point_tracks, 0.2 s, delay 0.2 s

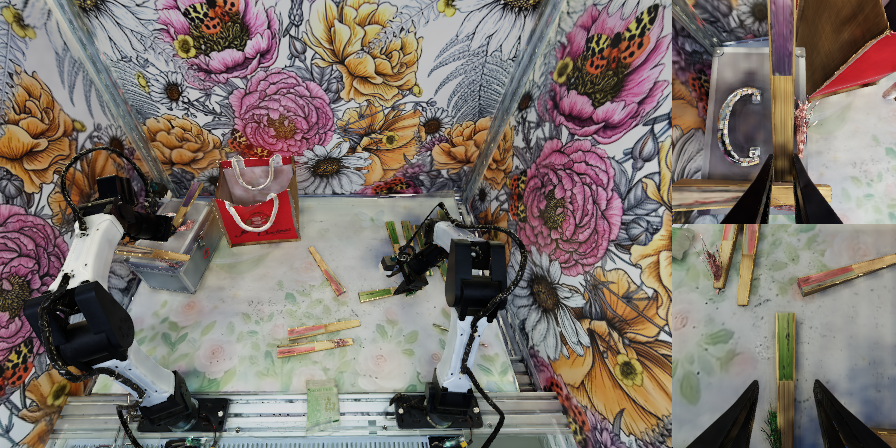R 173 177 924, -60 62 51, -21 -74 64, 57. L -463 17 858, 9 12 99, 99 11 -10, 19. Camera 878, 0 -65 -76
0: (423.7, 260.9, 0.862)
1: (398.3, 294.6, 0.899)
2: (389.8, 272.6, 0.949)
10: (138.4, 225.0, 0.740)
11: (176.1, 231.0, 0.856)
12: (162.9, 229.5, 0.860)

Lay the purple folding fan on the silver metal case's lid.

0: (423.7, 260.9, 0.862)
1: (398.4, 294.7, 0.899)
2: (389.8, 272.5, 0.949)
10: (138.9, 226.0, 0.742)
11: (175.4, 232.2, 0.859)
12: (164.0, 230.9, 0.862)
